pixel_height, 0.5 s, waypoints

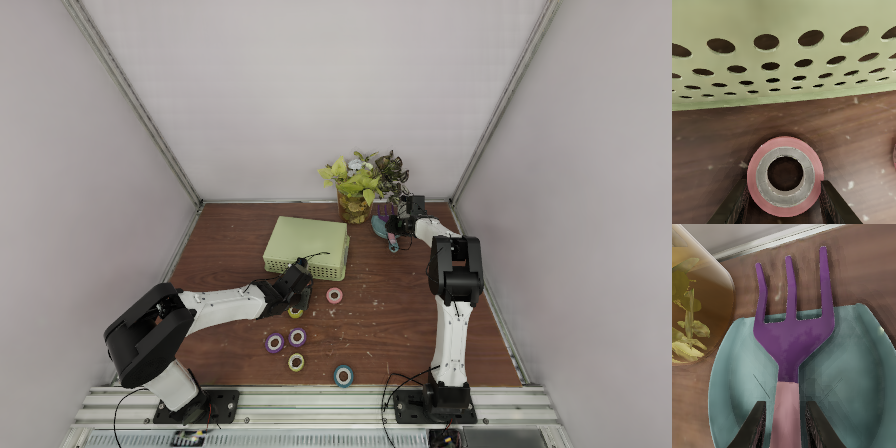R 211 765 638, -26 76 60, 94 33 -1, 28. L -128 779 361, 14 85 51, 97 -1 -25, 50. Camera 796, -1 76 65, 100 1 0

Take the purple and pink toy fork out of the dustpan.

R391226031501501501501 L292282098497501501458
